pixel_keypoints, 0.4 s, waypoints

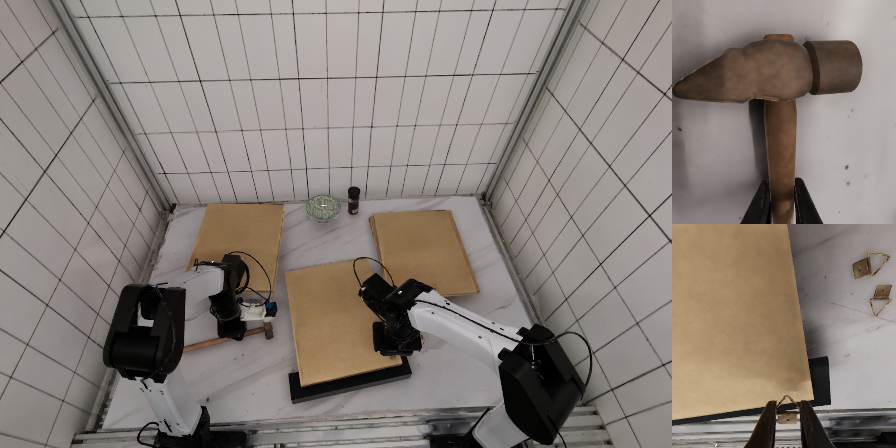R 136 302 836, 1 66 75, 100 -1 -1, 20. L -260 295 934, 5 75 66, 26 63 -73, 15. Camera 919, 0 -65 -76

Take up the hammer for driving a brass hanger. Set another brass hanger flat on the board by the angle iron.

R539662479527691484542695480 L392625500404669506403660494
